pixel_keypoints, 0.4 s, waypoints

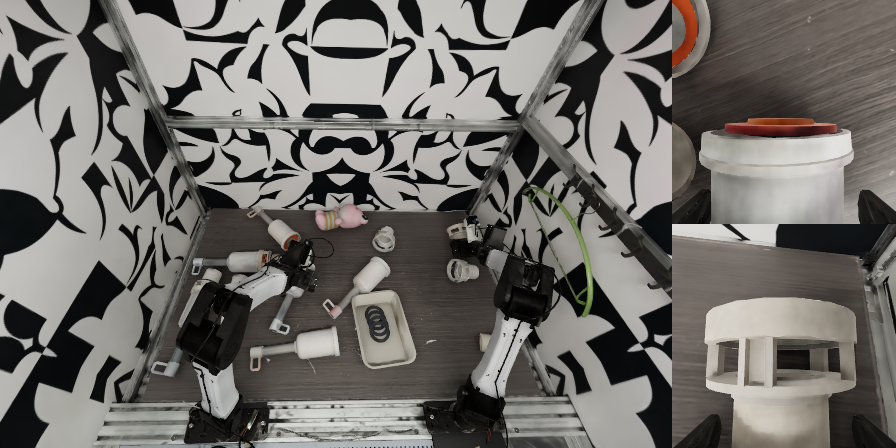R 494 74 1105, -4 -14 99, 99 -10 2, 80. L -121 173 970, 6 16 98, 94 34 -11, 87. Camera 900, 4 -65 -76

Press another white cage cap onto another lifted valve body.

R642539500611530500639526500 L457579503479588502448570503
